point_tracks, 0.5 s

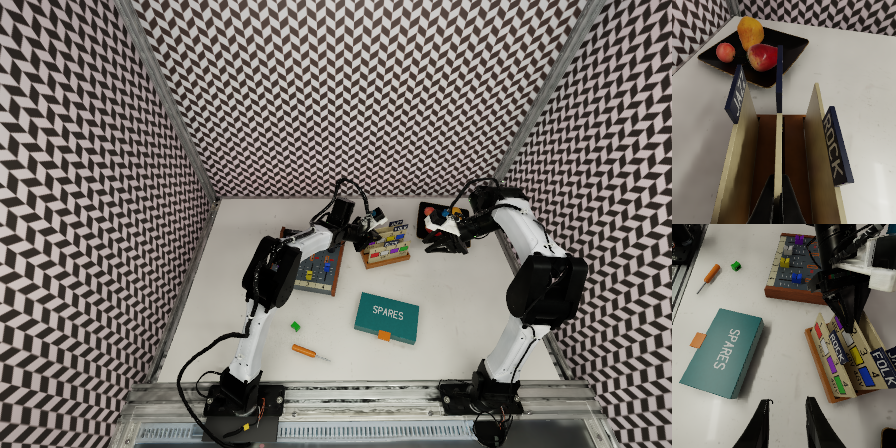R 264 60 815, -77 41 49, -1 -77 63, 24. L 140 45 965, 83 16 53, 25 75 -61, 4. Camera 879, 0 -64 -77
0: (471.1, 228.2, 0.757)
1: (430.6, 251.8, 0.801)
2: (427.2, 239.0, 0.829)
10: (348.7, 232.4, 0.902)
11: (378.9, 240.2, 0.958)
12: (376.5, 234.7, 0.972)

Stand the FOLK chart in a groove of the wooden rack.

0: (471.1, 228.2, 0.757)
1: (430.6, 251.7, 0.801)
2: (427.2, 239.1, 0.829)
10: (349.2, 236.1, 0.919)
11: (378.5, 243.4, 0.976)
12: (376.6, 238.8, 0.989)
